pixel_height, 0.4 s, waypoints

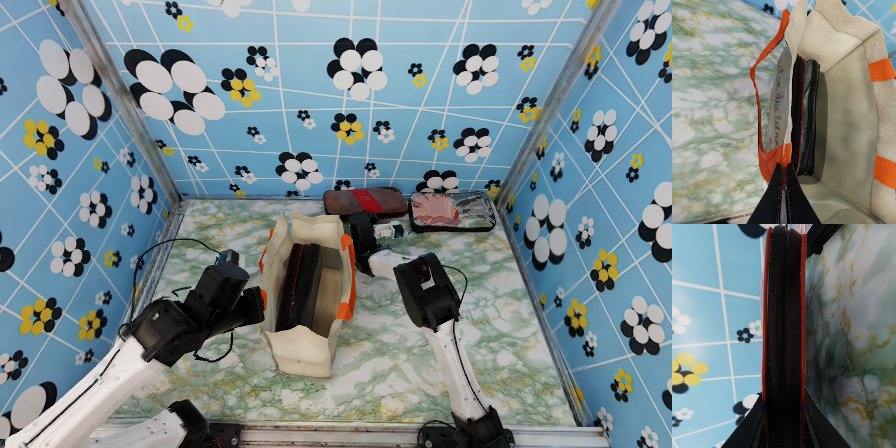R 99 847 724, 17 27 95, -2 96 -27, 27. L -169 672 332, 29 76 58, 93 -37 2, 3. Camera 914, 0 78 63, 100 1 0

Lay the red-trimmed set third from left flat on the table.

R371220046497505497473 L258302242500500500497
